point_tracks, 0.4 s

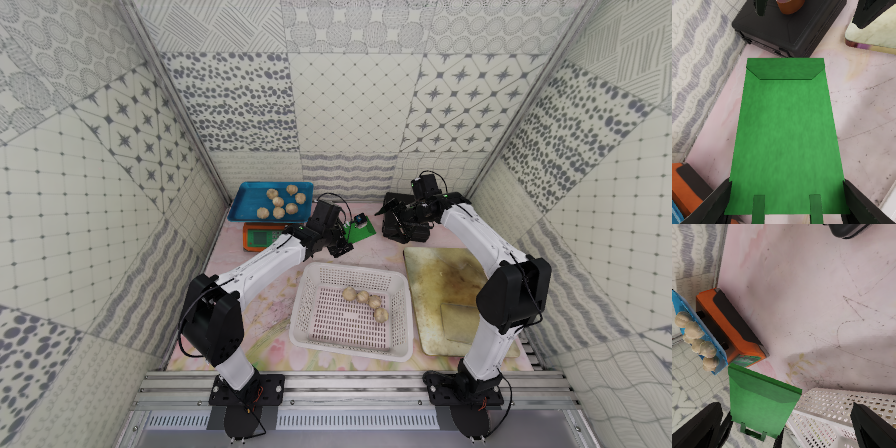R 169 4 778, -58 24 78, 51 85 11, 92. L 28 39 756, 44 1 90, 43 87 -23, 73. Camera 799, 0 -63 -77
0: (414.6, 215.9, 0.684)
1: (377.1, 211.3, 0.771)
2: (392.9, 239.0, 0.784)
10: (327.2, 236.8, 0.649)
11: (350.4, 247.9, 0.746)
12: (338.3, 223.4, 0.767)

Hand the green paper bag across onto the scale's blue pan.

0: (424.1, 221.8, 0.686)
1: (380.6, 213.8, 0.700)
2: (389.2, 233.9, 0.780)
10: (288.7, 220.3, 0.651)
11: (317.9, 224.4, 0.752)
12: (299.0, 208.8, 0.771)
